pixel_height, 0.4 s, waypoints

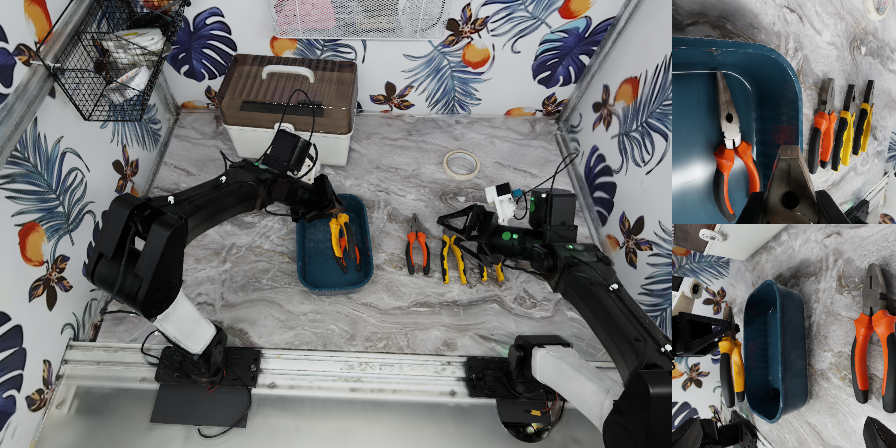R 222 675 413, -74 47 48, 53 85 -1, 90. L -9 708 494, 63 75 22, 75 -65 6, 24. Camera 834, -1 84 54, 100 1 0

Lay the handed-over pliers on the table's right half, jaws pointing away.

R426228185497491553501 L356192175501500437476
